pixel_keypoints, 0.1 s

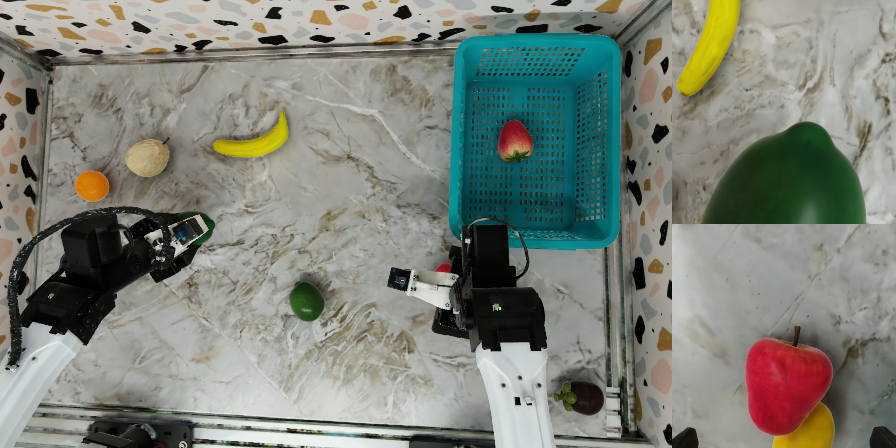R 189 105 730, -1 3 100, 23 -97 3, 88. L -263 12 793, 46 -39 80, 49 86 14, 55. Camera 854, -12 -7 -99

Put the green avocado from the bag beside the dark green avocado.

R639614494607650493621549496 L316572498379548496361500497
